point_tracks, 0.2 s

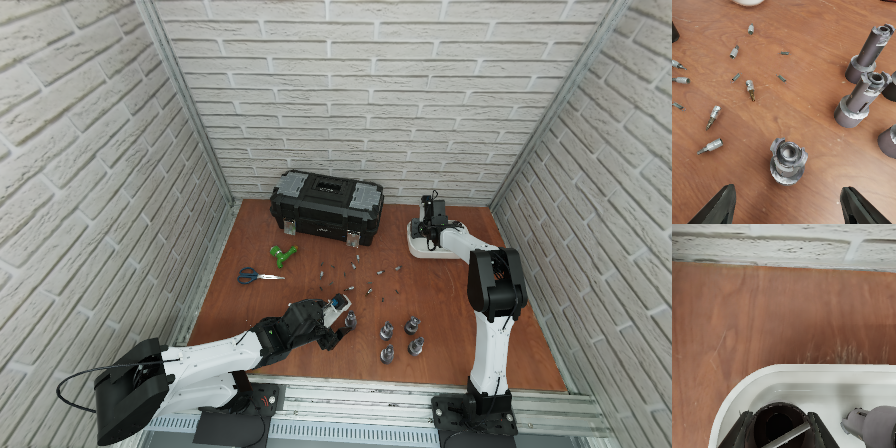R 317 9 1027, 2 -8 100, 100 2 -2, 37. L 13 274 772, 68 3 73, 55 64 -54, 63. Camera 870, -1 -64 -77
0: (429.5, 229.4, 0.908)
1: (411.8, 226.2, 1.028)
2: (426.7, 226.5, 1.027)
10: (308.6, 330.1, 0.685)
11: (348.6, 331.7, 0.750)
12: (332.6, 307.9, 0.795)

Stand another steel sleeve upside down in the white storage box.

0: (429.9, 229.5, 0.907)
1: (417.1, 226.4, 1.027)
2: (422.4, 226.5, 1.027)
10: (308.8, 329.9, 0.684)
11: (348.9, 331.3, 0.749)
12: (333.0, 307.7, 0.793)
